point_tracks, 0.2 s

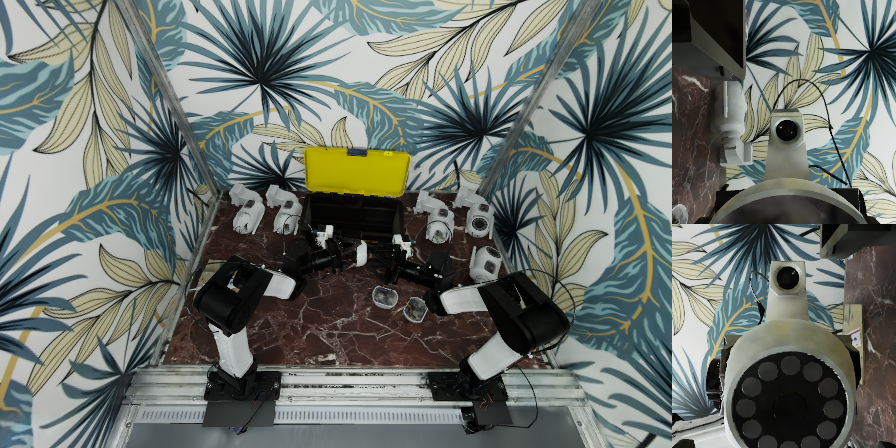R 106 103 818, -93 -29 21, -1 62 79, 79. L 61 77 840, 94 -26 21, 0 -62 -79, 62. Camera 884, 0 -62 -79
0: (412.7, 272.3, 0.792)
1: (374.1, 249.8, 0.779)
2: (370.3, 267.4, 0.857)
10: (318.1, 261.2, 0.815)
11: (357.0, 241.9, 0.808)
12: (355.4, 256.7, 0.873)

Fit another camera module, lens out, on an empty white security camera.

0: (408.6, 269.7, 0.799)
1: (370.2, 247.2, 0.787)
2: (367.1, 265.1, 0.865)
10: (318.2, 261.3, 0.815)
11: (356.9, 243.0, 0.813)
12: (355.6, 255.8, 0.868)
